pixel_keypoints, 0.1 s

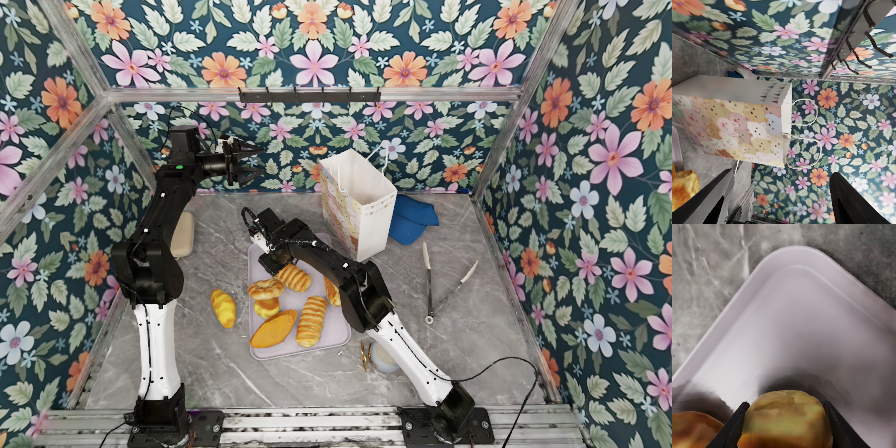R -186 122 1016, -32 41 86, 65 -57 51, 52. L -207 -169 898, 92 -16 36, 16 -67 -72, 70. Camera 893, 0 -63 -77

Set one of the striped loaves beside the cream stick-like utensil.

R447538492433568495447549490 L377413500424388503424424497
